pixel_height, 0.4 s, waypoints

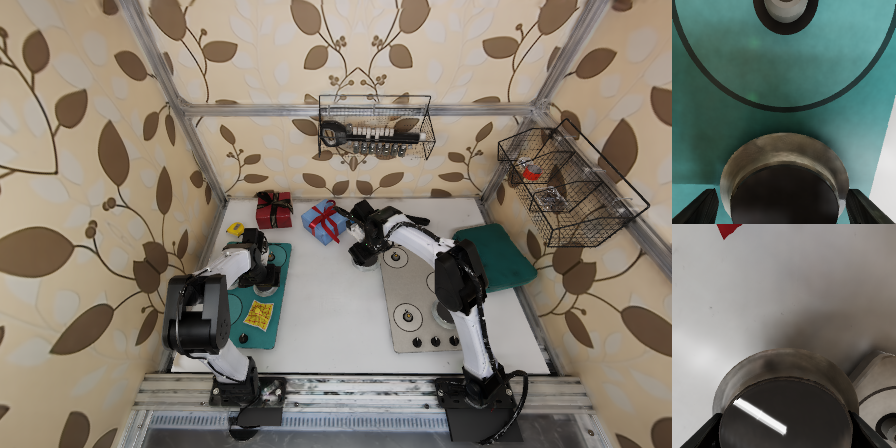R 91 810 513, -11 98 17, 81 -1 58, 78. L -251 840 431, 0 98 18, 100 0 2, 81. Camera 888, -1 78 63, 100 1 0

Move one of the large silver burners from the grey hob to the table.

R353263035501494501493 L264282049500500500499
